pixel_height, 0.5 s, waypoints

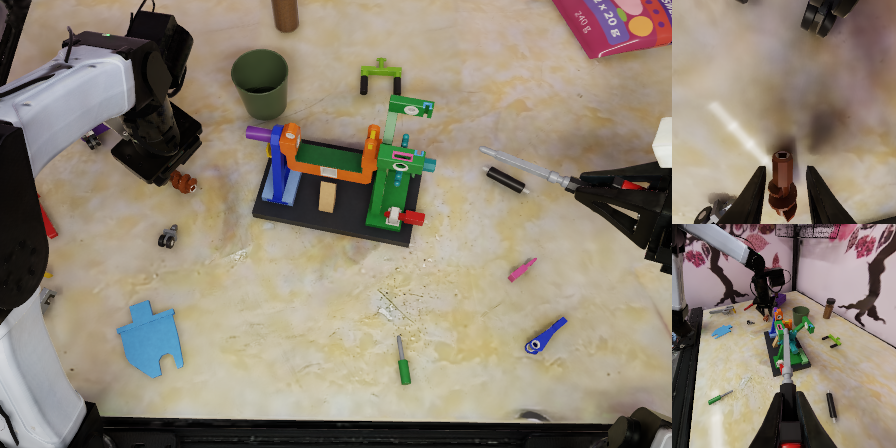R 245 478 248, -85 30 44, 46 0 89, 14. L -242 682 392, -11 99 9, 59 -1 81, 36. Camera 712, -1 91 41, 100 1 0

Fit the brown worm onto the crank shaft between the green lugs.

R593190235500500500486 L169171024500500500501
